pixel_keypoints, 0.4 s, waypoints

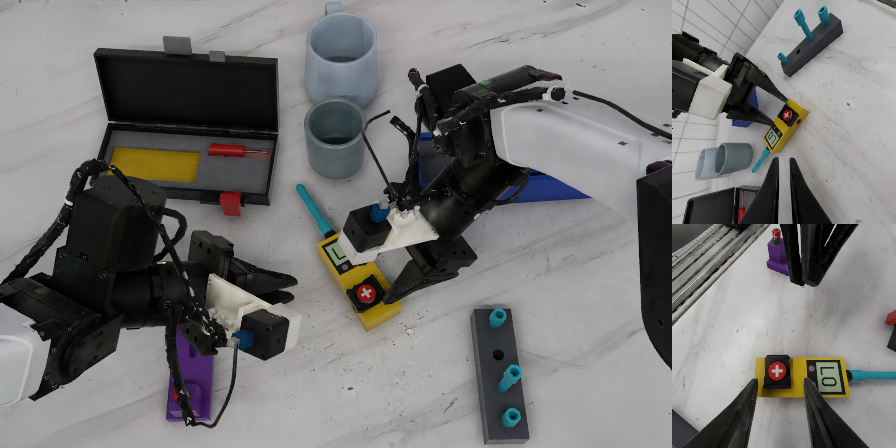R 47 54 710, -58 66 47, -50 -75 43, 46. L -55 64 661, 80 3 60, -19 96 20, 10. Camera 703, -1 -47 -88

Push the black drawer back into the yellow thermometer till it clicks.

R618471508560618509529552505 L330603500442615499447579501
